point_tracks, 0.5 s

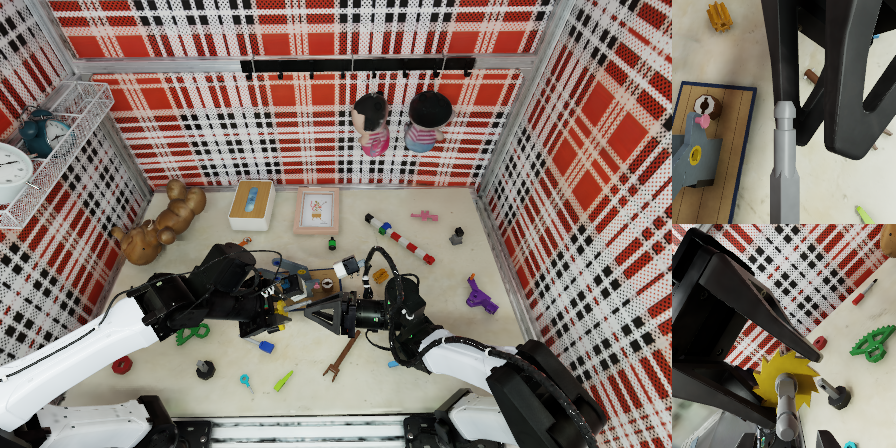R -49 174 714, -100 -4 7, 7 -9 99, 27. L -107 172 715, 59 27 76, 23 85 -48, 40. Camera 879, -1 -64 -77
0: (371.7, 314.2, 0.706)
1: (310.1, 314.7, 0.691)
2: (313.4, 307.0, 0.738)
10: (235.1, 303.7, 0.624)
11: (285.4, 324.1, 0.701)
12: (280.7, 295.6, 0.730)

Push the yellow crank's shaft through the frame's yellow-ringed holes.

0: (358.9, 310.6, 0.708)
1: (297.2, 309.6, 0.694)
2: (301.4, 302.1, 0.740)
10: (235.1, 303.7, 0.624)
11: (283.8, 314.4, 0.711)
12: (282.3, 304.8, 0.720)
